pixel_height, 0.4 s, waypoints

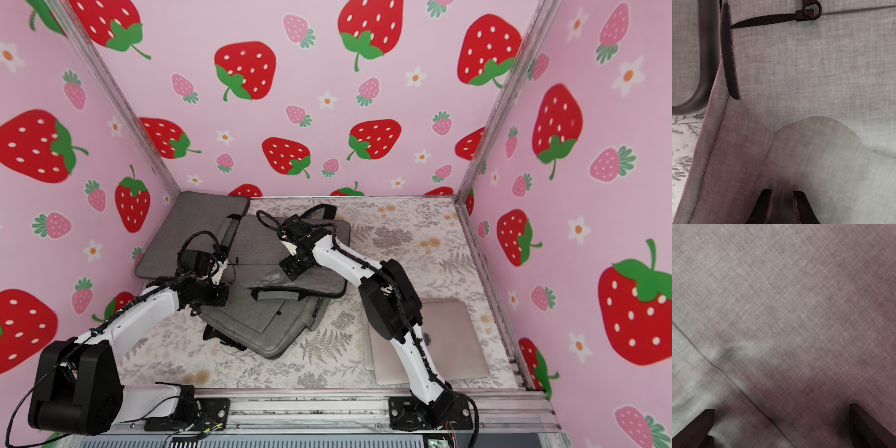R -131 801 487, -28 91 31, 74 0 67, 89. L -363 815 391, 6 92 39, 99 0 -14, 12. Camera 879, -2 78 63, 100 2 0

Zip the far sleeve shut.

R303268063496500495501 L219294062501535501497
